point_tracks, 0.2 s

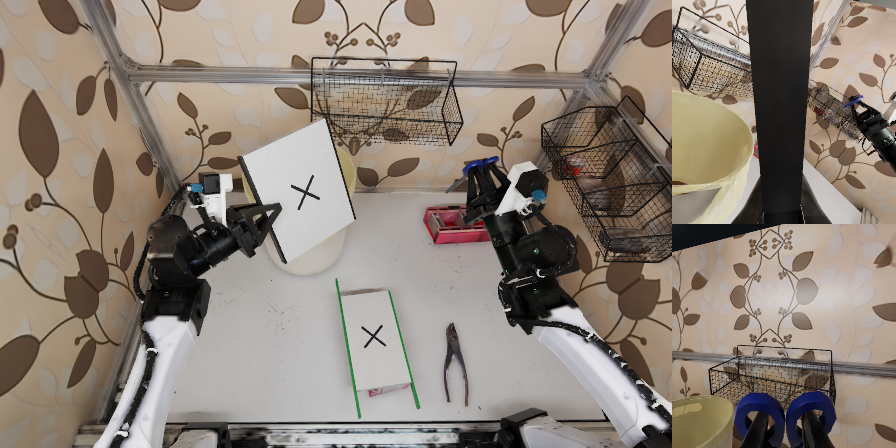R 255 -99 656, -28 -93 24, 95 -23 21, 22. L -115 -28 666, 75 -54 38, 58 26 -78, 16. Camera 921, 2 -61 -79
0: (506.4, 231.1, 0.627)
1: (469.5, 170.2, 0.652)
2: (490.2, 165.5, 0.661)
10: (213.7, 246.2, 0.621)
11: (276.6, 210.8, 0.652)
12: (267.8, 206.3, 0.680)

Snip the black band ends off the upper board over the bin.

0: (509.0, 238.6, 0.643)
1: (472.1, 182.2, 0.687)
2: (490.3, 178.7, 0.693)
10: (218.1, 249.4, 0.616)
11: (281.8, 216.3, 0.651)
12: (277.2, 213.4, 0.667)
